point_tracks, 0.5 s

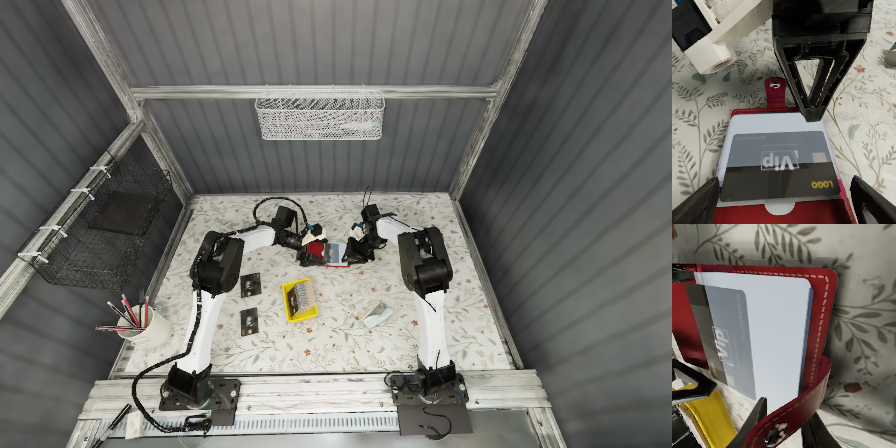R 40 131 1004, -57 55 61, 82 33 46, 21. L -46 99 1016, 88 34 33, -5 76 -65, 94. Camera 886, -1 -63 -78
0: (368.6, 243.5, 0.931)
1: (342.6, 259.0, 0.995)
2: (351.8, 262.1, 1.014)
10: (292.4, 240.7, 0.976)
11: (321.9, 264.9, 0.979)
12: (324.4, 238.8, 1.053)

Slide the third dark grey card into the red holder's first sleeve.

0: (369.2, 245.0, 0.932)
1: (344.1, 260.8, 0.999)
2: (353.5, 263.7, 1.016)
10: (293.0, 241.7, 0.981)
11: (322.0, 266.0, 0.988)
12: (324.3, 239.7, 1.062)
